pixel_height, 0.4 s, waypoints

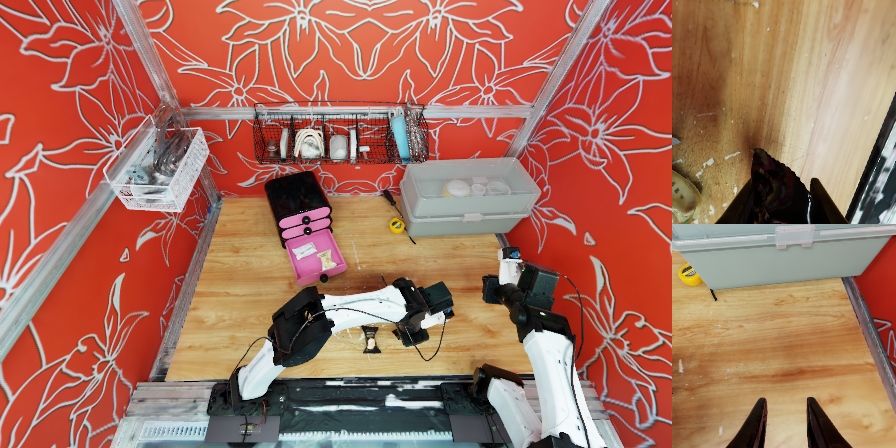R 432 713 387, 8 64 76, 99 -1 -10, 31. L 204 810 275, 21 98 5, 23 0 -97, 35. Camera 874, 0 77 64, 100 1 0

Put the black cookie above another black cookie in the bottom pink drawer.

R491280162500500500499 L369296105501500501499
